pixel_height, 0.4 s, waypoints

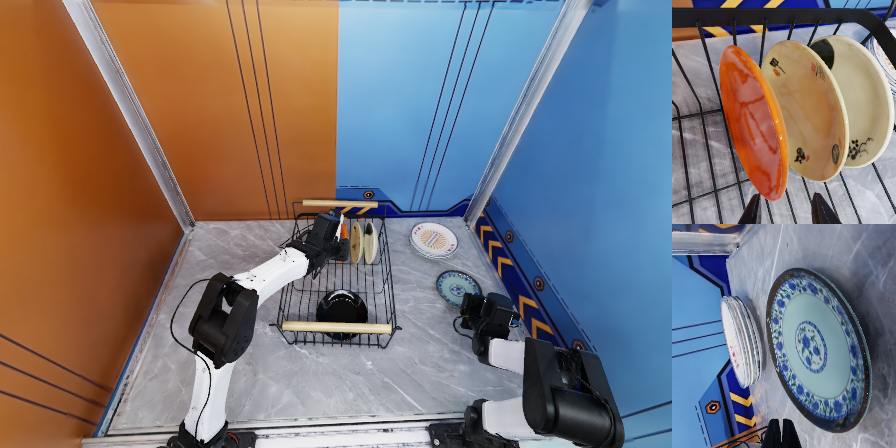R 412 776 456, 14 49 86, -8 87 -48, 0. L 27 698 593, 39 64 66, 92 -22 -33, 29. Camera 852, 1 71 70, 100 -1 0

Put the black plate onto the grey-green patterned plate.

R468298077500499499500 L332260161472541510501
